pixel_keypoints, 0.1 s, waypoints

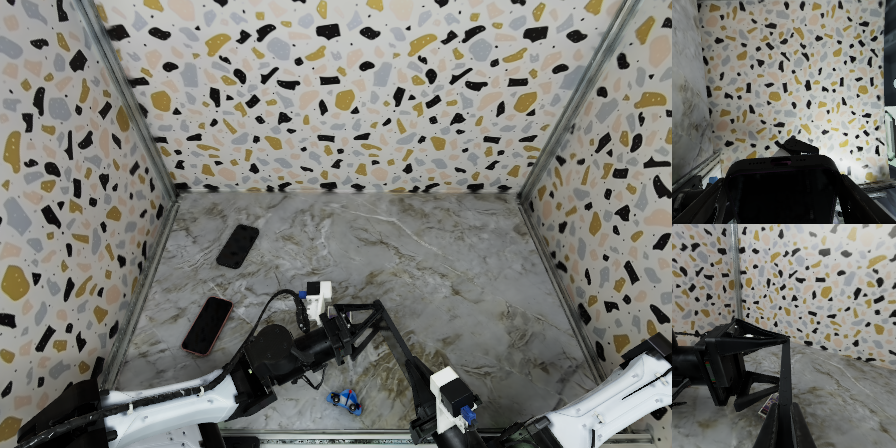R 121 221 576, -42 -70 58, 91 -36 23, 9. L 67 170 663, 90 -38 20, -7 -59 -81, 74. Camera 889, 1 -65 -76

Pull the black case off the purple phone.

R624841497568726497579717495 L479683504542625511540653499
